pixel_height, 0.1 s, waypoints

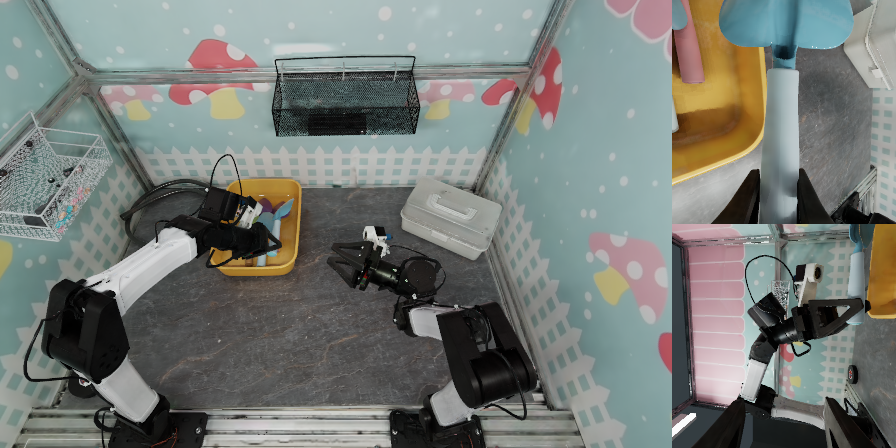R 0 641 422, -93 -18 32, -18 98 3, 55. L -161 726 503, 60 73 31, 79 -61 -8, 24. Camera 887, 0 78 62, 100 0 0

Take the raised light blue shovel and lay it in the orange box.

R336256241498500499501 L267247128505492534476
